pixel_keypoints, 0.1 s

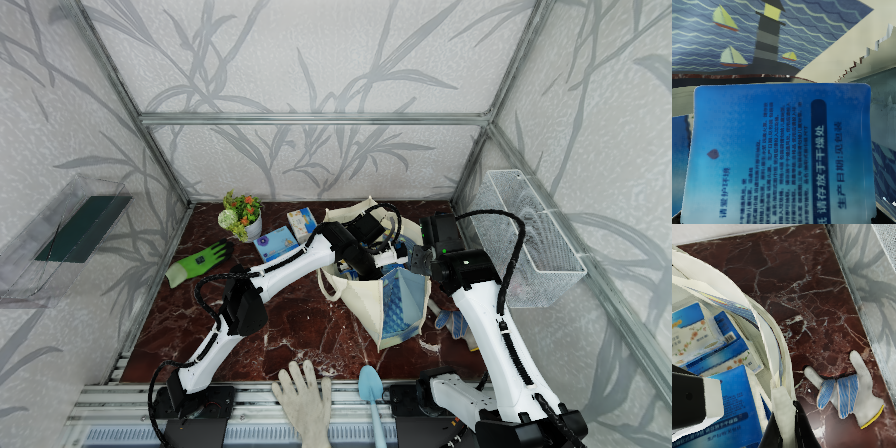R 237 91 721, 16 5 99, 97 16 -17, 8. L 134 167 803, 59 62 52, 12 57 -81, 77. Camera 881, 0 -65 -76

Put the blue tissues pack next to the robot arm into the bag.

R601559500589552499596555501 L525555493552608494545574487
